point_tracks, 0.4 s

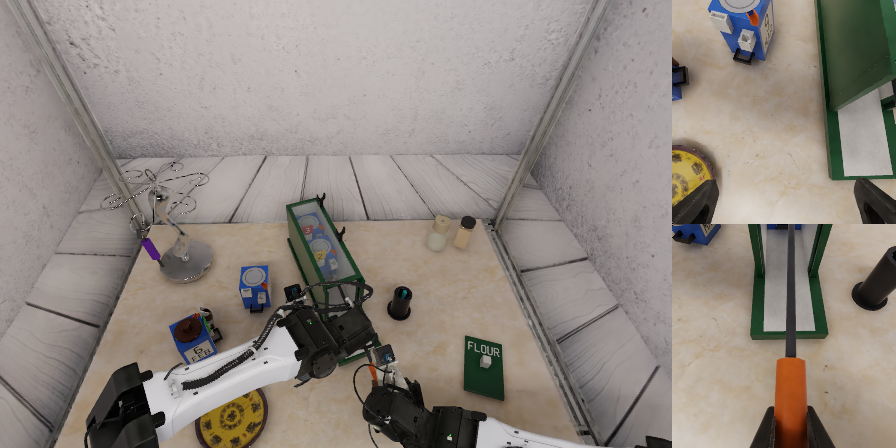R 91 327 733, -24 -7 97, 95 -24 22, 20. L -69 237 743, -23 13 96, 93 -26 26, 94. Camera 863, 2 -69 -72
0: (406.1, 418.7, 0.617)
1: (371.8, 387.2, 0.729)
2: (389.6, 380.7, 0.737)
10: (312.9, 350.4, 0.628)
11: (328.6, 329.0, 0.758)
12: (276.2, 347.7, 0.728)

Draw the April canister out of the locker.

0: (404.2, 399.0, 0.649)
1: (371.7, 371.0, 0.759)
2: (380.0, 367.4, 0.765)
10: (312.9, 350.3, 0.628)
11: (328.5, 328.9, 0.758)
12: (276.2, 347.6, 0.728)
